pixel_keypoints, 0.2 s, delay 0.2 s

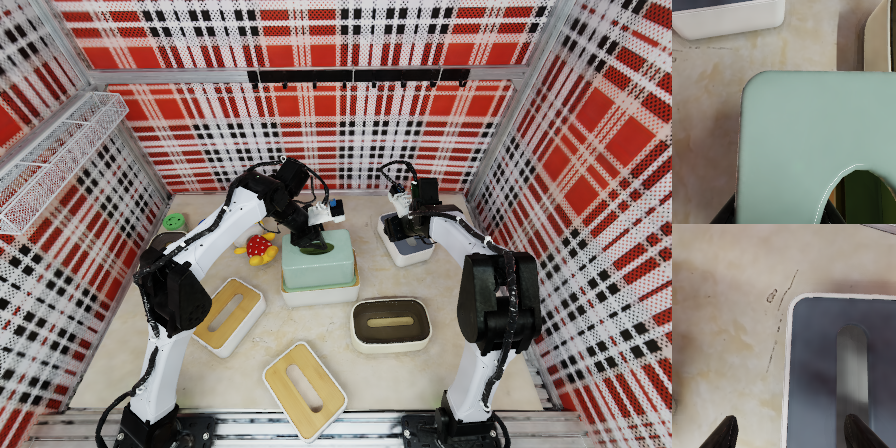R 177 11 865, -23 10 97, 93 -27 25, 63. L -37 41 769, 56 50 66, 10 75 -65, 37. Camera 795, -1 -64 -77

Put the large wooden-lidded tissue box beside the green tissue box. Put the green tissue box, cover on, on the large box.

R582495500550506504578495500 L456488500487527516486519485
